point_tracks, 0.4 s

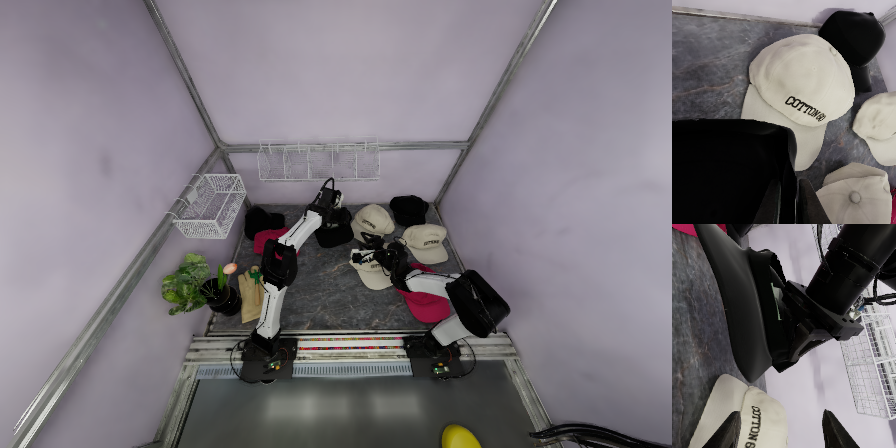R 112 66 843, -60 -53 60, 15 -81 -56, 56. L 49 -32 939, 56 7 83, 83 -8 -55, 10. Camera 872, 0 -63 -77
0: (382.7, 256.8, 0.771)
1: (360.0, 245.9, 0.864)
2: (363.9, 232.4, 0.822)
10: (331.9, 214.6, 0.839)
11: (349.0, 217.1, 0.930)
12: (343.6, 217.7, 0.947)

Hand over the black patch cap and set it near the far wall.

0: (375.1, 266.3, 0.767)
1: (353.9, 252.1, 0.859)
2: (356.5, 240.5, 0.807)
10: (331.9, 214.6, 0.840)
11: (348.1, 217.2, 0.933)
12: (344.5, 217.6, 0.944)
